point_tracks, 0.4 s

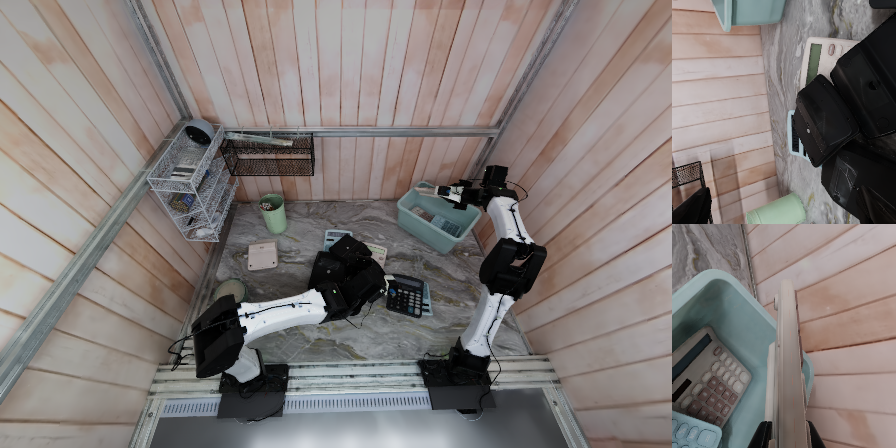R 405 -118 944, -51 -20 84, 17 -98 -13, 16. L 79 136 784, 23 -34 91, -9 93 37, 86. Camera 893, 0 -63 -78
0: (473.3, 196.2, 0.844)
1: (441.6, 197.6, 0.947)
2: (443.7, 188.2, 0.942)
10: (354.8, 288.9, 0.675)
11: (359.0, 281.1, 0.804)
12: (363.2, 252.1, 0.765)

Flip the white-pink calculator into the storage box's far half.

0: (464.6, 209.4, 0.902)
1: (436.1, 206.3, 1.003)
2: (437.4, 201.4, 1.000)
10: (354.9, 288.9, 0.675)
11: (359.0, 281.2, 0.804)
12: (363.2, 252.0, 0.765)
